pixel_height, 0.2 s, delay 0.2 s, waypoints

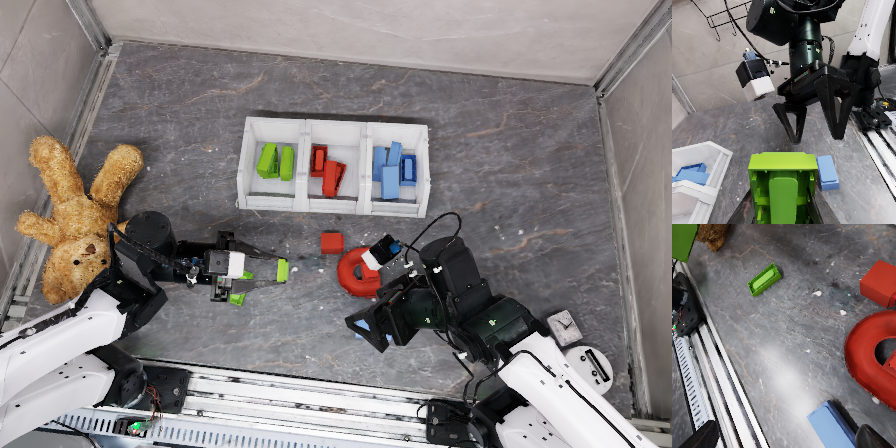R 64 747 175, -71 68 18, 61 46 64, 84. L -77 681 214, 100 8 -5, -7 25 -96, 30. Camera 878, 1 92 39, 100 -2 0

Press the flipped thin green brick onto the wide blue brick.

R327277216470506578504 L275271222520504490488
